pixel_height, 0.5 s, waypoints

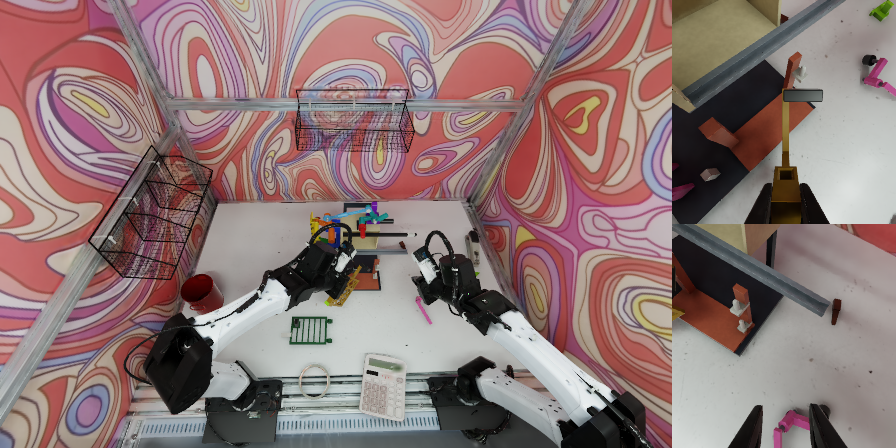R 251 722 397, -29 68 68, 86 -14 50, 29. L 29 727 398, 54 71 45, 71 -10 -70, 16. Camera 890, 1 77 64, 100 -1 0

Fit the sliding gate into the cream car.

R391280177554456495500 L344277163500500500484
